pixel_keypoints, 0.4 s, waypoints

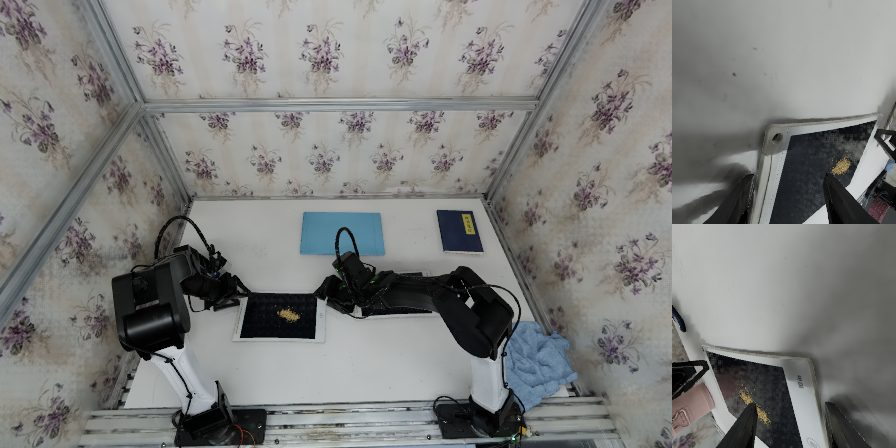R -37 216 938, -62 31 72, 72 60 36, 46. L -273 214 935, 60 38 70, 76 -56 -34, 46. Camera 882, 2 -65 -76

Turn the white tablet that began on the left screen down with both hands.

R509598477474602476489617474 L376594488420602482405619484
